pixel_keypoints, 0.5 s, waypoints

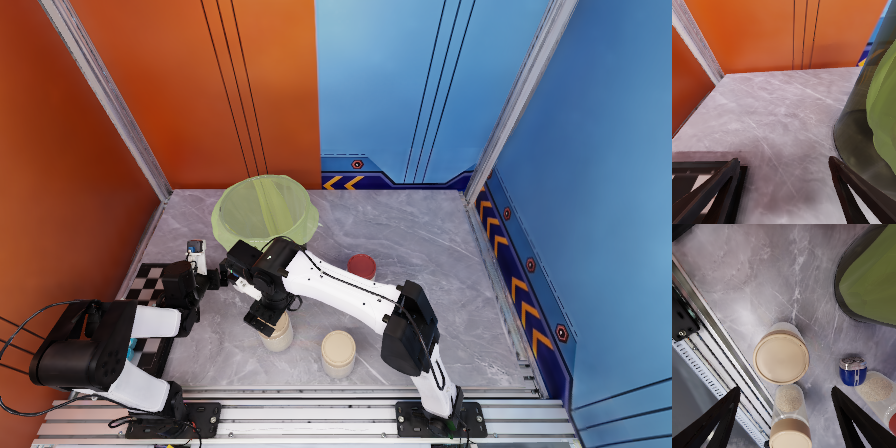R -142 204 742, -17 56 81, 46 -68 57, 94. L -369 109 921, -4 -46 89, 100 3 6, 94. Camera 868, 0 -64 -77

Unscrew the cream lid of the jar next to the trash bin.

R434608540420667537447607534 L359595500
